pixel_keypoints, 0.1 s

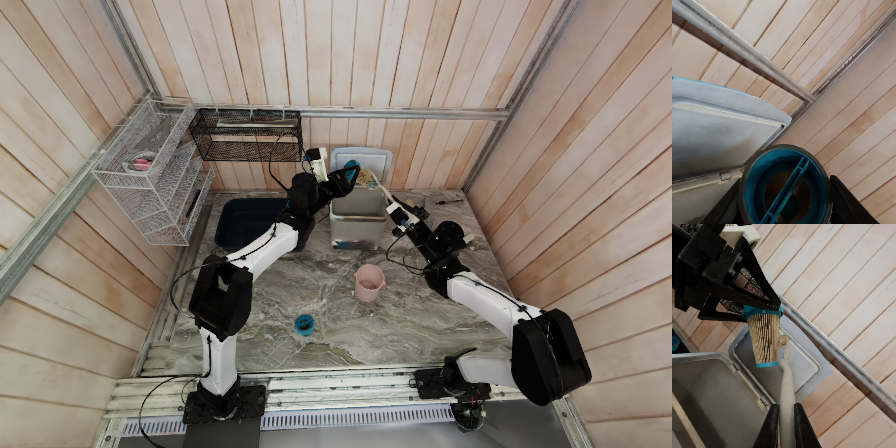R 157 -64 749, -51 -77 38, 71 -63 -31, 9. L 41 -152 783, 68 -63 38, 51 2 -86, 56. Camera 865, 3 -62 -79

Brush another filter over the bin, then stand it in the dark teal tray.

R585517508555471512560464515 L479453496512413513506416469
